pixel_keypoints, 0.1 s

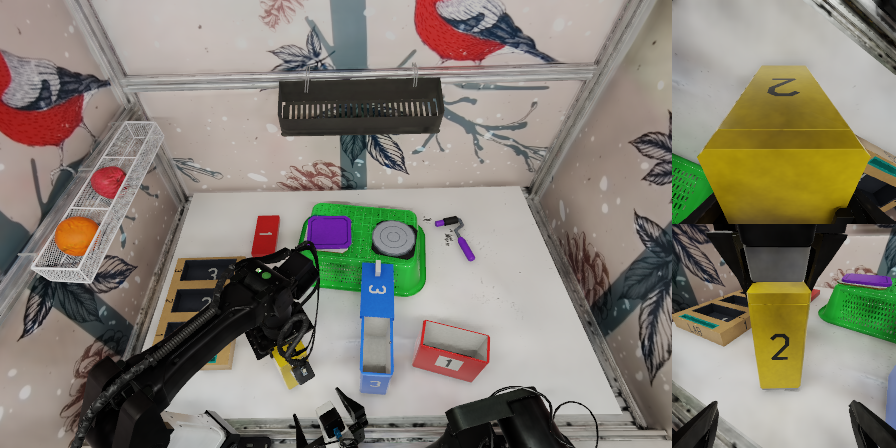R -34 362 732, -50 -55 67, 86 -40 31, 90. L -114 243 776, -3 59 81, -85 41 -33, 70. Camera 894, -3 -63 -78

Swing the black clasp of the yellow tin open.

R515858500457797499507749501 L442642506438681518459664498
